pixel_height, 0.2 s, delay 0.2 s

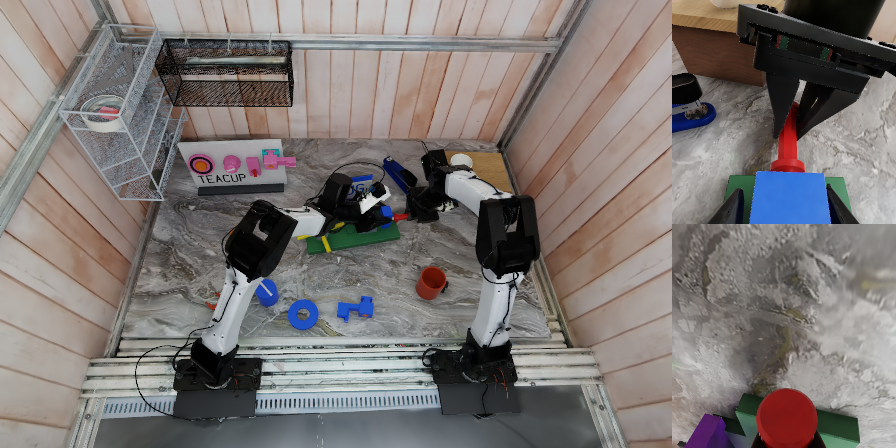R 236 906 611, -28 94 18, 20 24 -95, 17. L 156 881 599, 91 36 19, 21 -1 -98, 48. Camera 950, 2 84 54, 100 -2 0

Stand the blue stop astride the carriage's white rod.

R415214044502502494483 L373213086500501499501
